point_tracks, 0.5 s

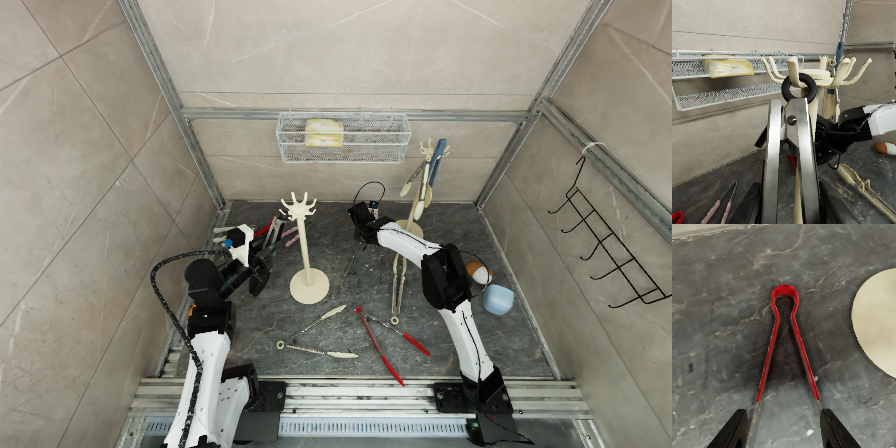R 126 37 1036, 13 3 99, 98 16 -13, 49. L -158 41 678, 63 -63 45, 77 48 -42, 37. Camera 885, 1 -64 -77
0: (368.8, 233.8, 0.917)
1: (360.1, 232.2, 1.041)
2: (378.2, 235.1, 1.032)
10: (234.2, 274.8, 0.624)
11: (280.6, 246.3, 0.666)
12: (265.2, 234.8, 0.690)

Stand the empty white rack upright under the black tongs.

0: (368.9, 233.9, 0.917)
1: (360.1, 232.2, 1.041)
2: (378.2, 235.2, 1.031)
10: (236.8, 274.5, 0.633)
11: (276.4, 240.6, 0.675)
12: (270.9, 236.6, 0.684)
